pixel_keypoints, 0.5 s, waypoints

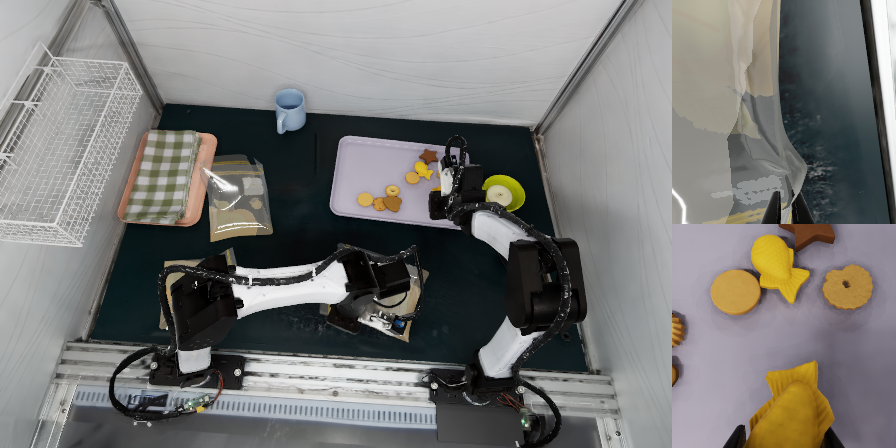R 266 -62 1054, -10 -20 98, 99 -9 8, 36. L 27 198 887, -3 46 89, -39 81 -43, 5. Camera 961, 2 -47 -88

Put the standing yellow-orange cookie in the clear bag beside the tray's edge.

R620475500593466500612463500 L516613501510643503513631500
